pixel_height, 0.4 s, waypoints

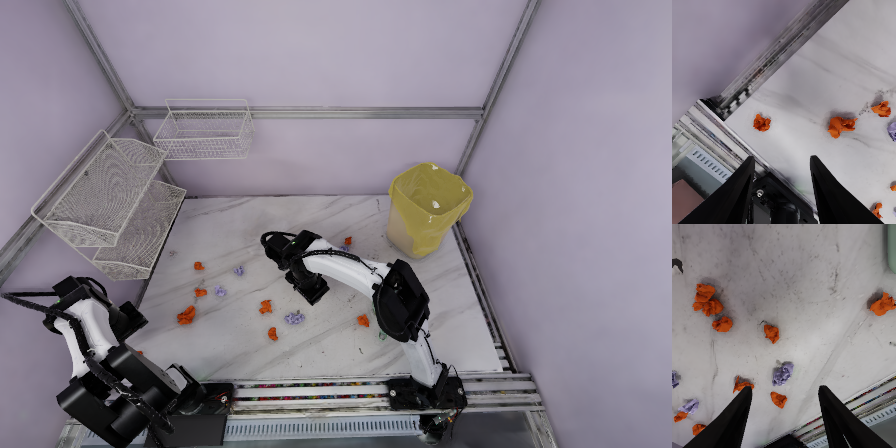R -66 781 382, 3 99 10, 72 5 -69, 65. L -525 777 258, -15 98 13, 65 0 76, 52. Camera 897, 1 78 63, 100 -2 0

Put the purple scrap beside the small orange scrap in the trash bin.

R293312056489510504501 L131332120500500500501
